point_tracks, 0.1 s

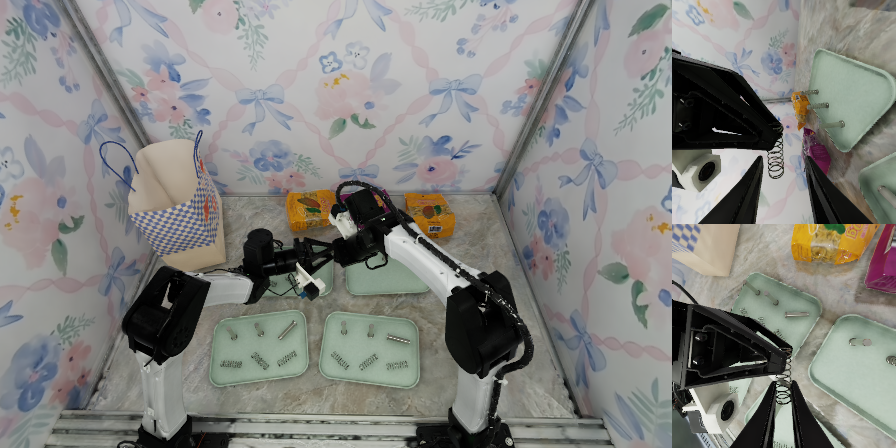R 9 84 866, -45 34 82, 82 -20 53, 16. L -19 75 894, 95 -18 27, -10 64 76, 43. Camera 878, -3 -64 -76
0: (364.0, 243.1, 0.767)
1: (333.7, 259.0, 0.857)
2: (345.3, 255.4, 0.876)
10: (283.6, 262.1, 0.861)
11: (327.8, 259.4, 0.918)
12: (329.8, 245.6, 0.870)

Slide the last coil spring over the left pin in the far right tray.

0: (364.0, 243.2, 0.767)
1: (336.4, 258.3, 0.861)
2: (342.8, 256.3, 0.872)
10: (285.8, 259.8, 0.858)
11: (330.0, 256.6, 0.915)
12: (332.0, 242.4, 0.865)
